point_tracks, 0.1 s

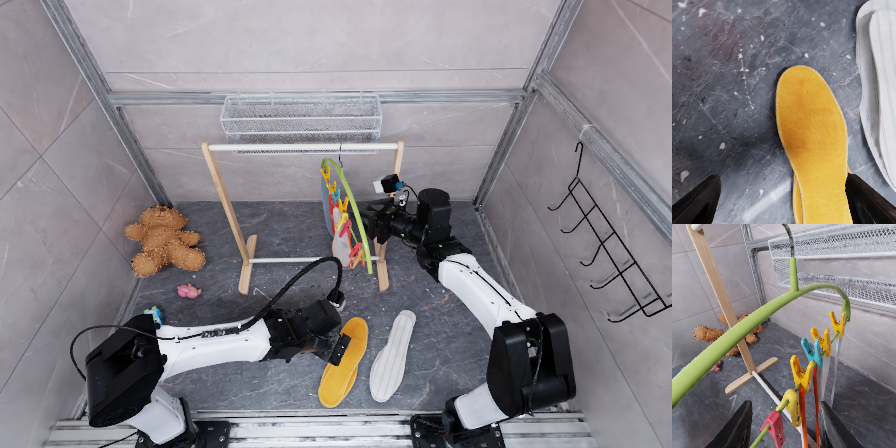R 62 -32 800, -79 -33 51, 61 -50 62, 47. L -15 282 830, 36 29 89, 83 34 -45, 87. Camera 895, 0 -66 -75
0: (407.1, 227.6, 0.739)
1: (354.0, 217.5, 0.779)
2: (369.6, 204.2, 0.821)
10: (309.0, 337.7, 0.723)
11: (348.0, 347.8, 0.806)
12: (312.7, 326.8, 0.854)

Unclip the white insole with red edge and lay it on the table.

0: (407.0, 227.7, 0.739)
1: (353.9, 217.6, 0.779)
2: (369.7, 204.2, 0.821)
10: (313.3, 326.3, 0.751)
11: (357.1, 330.4, 0.825)
12: (323.3, 310.6, 0.882)
